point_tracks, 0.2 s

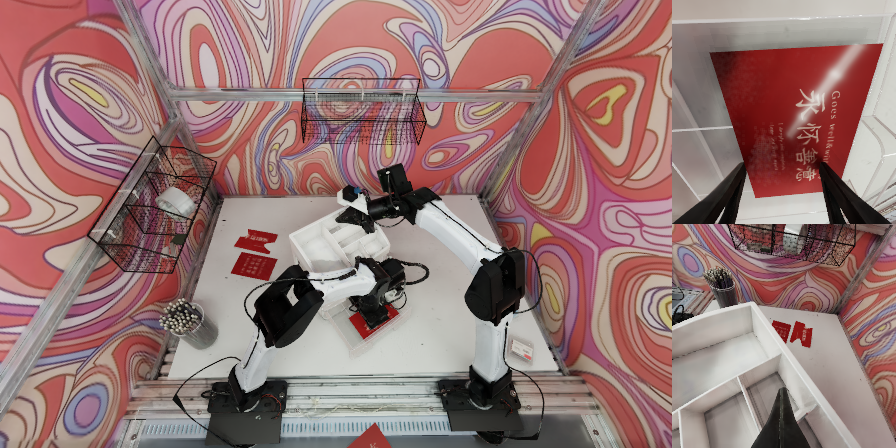R 12 -11 798, -89 25 37, -2 -85 52, 0. L 97 284 870, 4 67 74, 53 62 -59, 67. Camera 879, 0 -63 -77
0: (380.8, 208.5, 0.754)
1: (340.3, 223.0, 0.793)
2: (340.1, 217.0, 0.804)
10: (369.4, 297.8, 0.781)
11: (376.1, 328.2, 0.844)
12: (359.4, 305.4, 0.895)

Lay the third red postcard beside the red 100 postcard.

0: (380.4, 213.8, 0.772)
1: (342.1, 229.7, 0.814)
2: (342.0, 224.1, 0.826)
10: (370.8, 298.3, 0.776)
11: (378.1, 328.9, 0.838)
12: (361.9, 306.0, 0.890)
